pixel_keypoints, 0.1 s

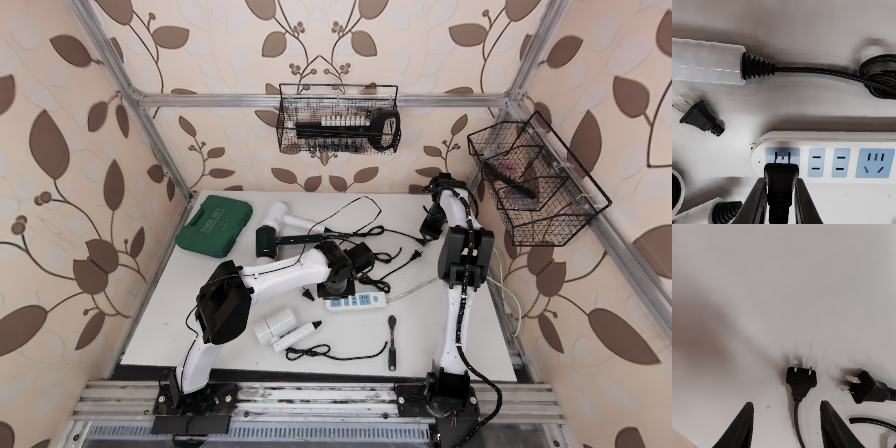R 328 34 1026, 4 54 84, -53 73 -44, 46. L -2 203 866, -1 47 88, 100 -6 5, 19. Camera 878, -1 -63 -78

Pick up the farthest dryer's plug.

R598494526594512524585535516 L500584500503601500496602501
